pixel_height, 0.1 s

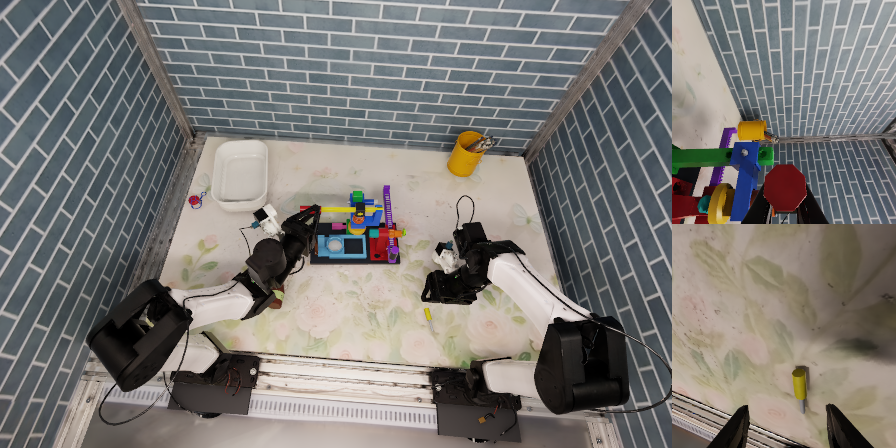R 267 842 286, -32 95 -4, 95 32 2, 53. L -33 696 441, 48 -1 88, 2 -100 -2, 17. Camera 911, 2 86 51, 100 -2 0

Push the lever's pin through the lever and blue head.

R436302066486493480490 L315213215500500500486
